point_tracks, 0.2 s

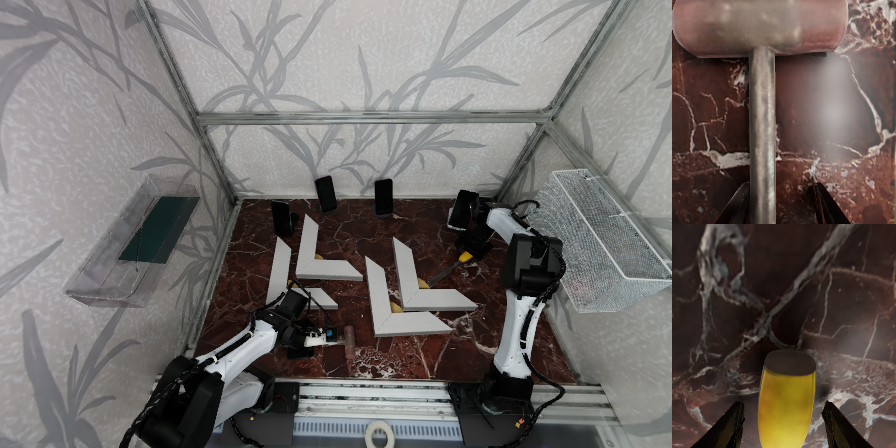R 480 115 1005, 5 62 78, 62 60 -51, 52. L -66 368 827, 44 56 70, 0 78 -62, 42. Camera 892, -3 -62 -79
0: (478.8, 236.4, 0.911)
1: (458.8, 249.2, 1.023)
2: (475.8, 262.0, 0.987)
10: (292.0, 335.3, 0.743)
11: (313.7, 357.4, 0.808)
12: (314.7, 335.5, 0.846)

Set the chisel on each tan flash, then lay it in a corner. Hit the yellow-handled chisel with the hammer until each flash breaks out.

0: (484.9, 226.9, 0.871)
1: (463.3, 241.1, 0.984)
2: (481.2, 254.3, 0.947)
10: (288.7, 330.2, 0.708)
11: (310.1, 353.4, 0.775)
12: (311.2, 330.9, 0.813)
